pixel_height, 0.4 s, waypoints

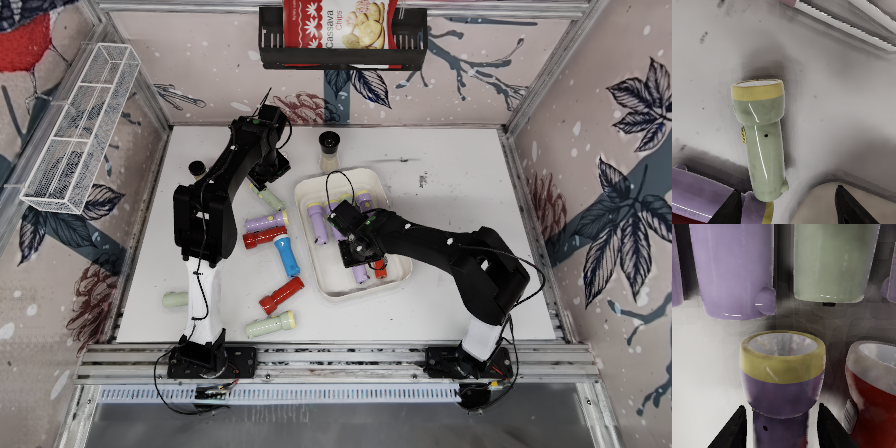R 73 874 354, -7 98 18, 96 2 27, 45. L -167 816 556, -6 98 17, 73 -7 68, 57. Camera 911, 2 89 46, 100 -2 0

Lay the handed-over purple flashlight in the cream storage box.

R359259032498502497499 L266184091494498506501
